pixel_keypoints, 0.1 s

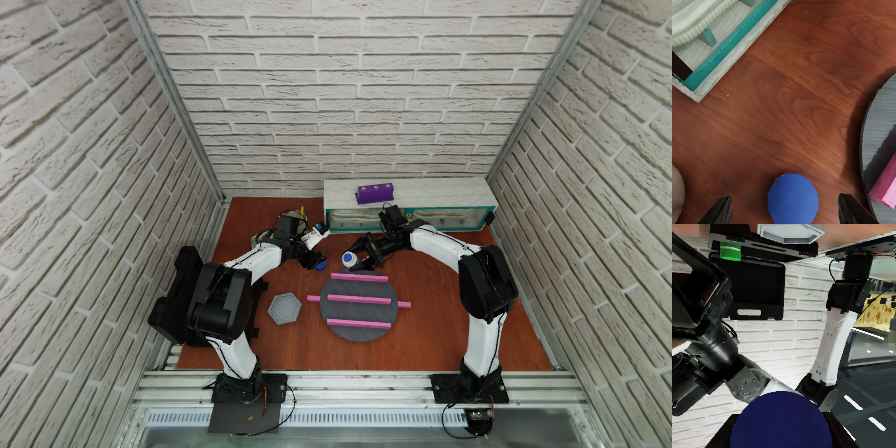R 42 110 800, -92 38 -9, 38 78 -50, 44. L -63 98 942, 54 13 83, 60 64 -49, 63. Camera 879, 0 -63 -78

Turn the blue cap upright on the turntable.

R550532500511544497517567503 L464536502488563503473536509
